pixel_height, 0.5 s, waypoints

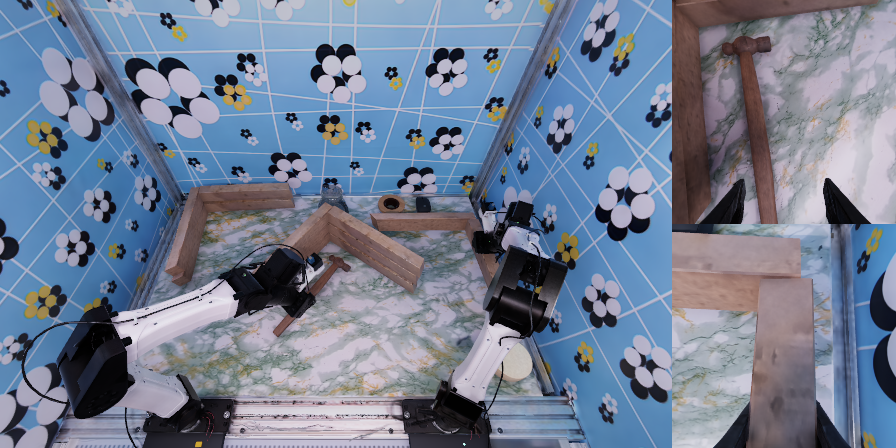R 445 799 576, 2 84 55, 100 -3 2, 35. L -92 750 377, 39 84 37, 69 0 -72, 56. Camera 882, -1 77 64, 100 1 0

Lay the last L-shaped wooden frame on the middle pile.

R482234114510498500465 L305295132500500500501
